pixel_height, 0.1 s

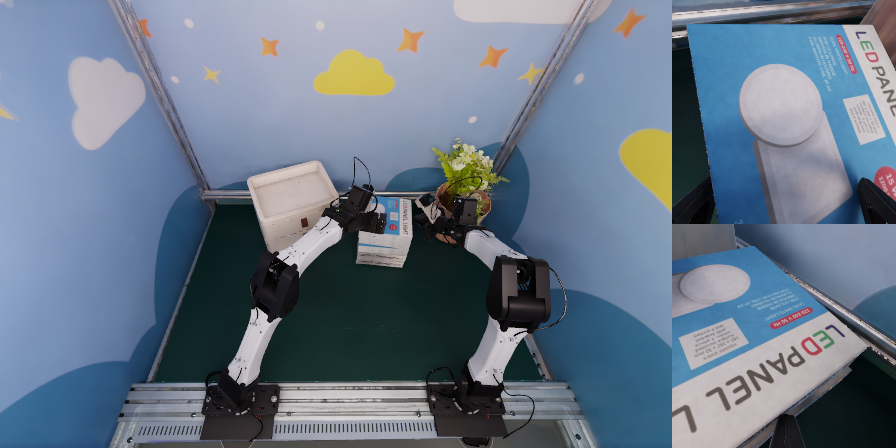R 288 723 647, -60 46 65, 69 -12 72, 0. L 131 713 627, 49 66 57, 86 -27 -42, 93. Camera 897, 1 76 65, 100 -1 0

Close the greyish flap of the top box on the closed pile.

R417219177500498501500 L371219191504498499501
